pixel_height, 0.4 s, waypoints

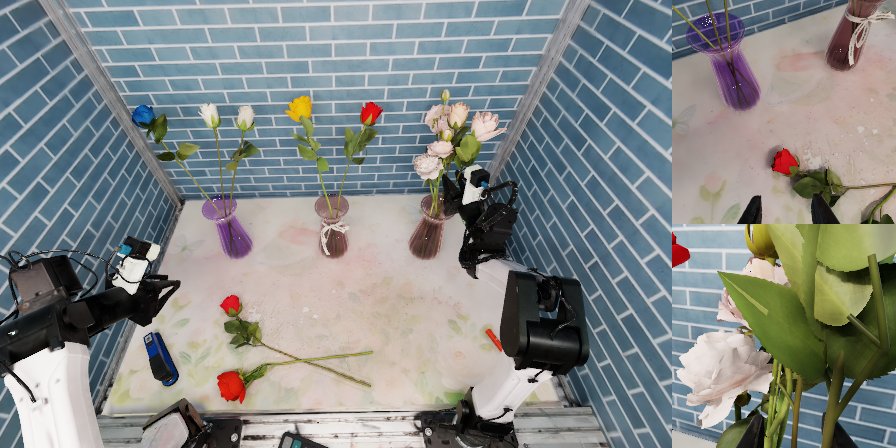R 293 541 590, -27 -21 94, 96 -9 26, 32. L -353 546 293, 33 62 71, 91 0 -42, 29. Camera 846, -1 78 63, 100 2 0

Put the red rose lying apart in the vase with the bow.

R457192309496496495501 L168283300500500500499
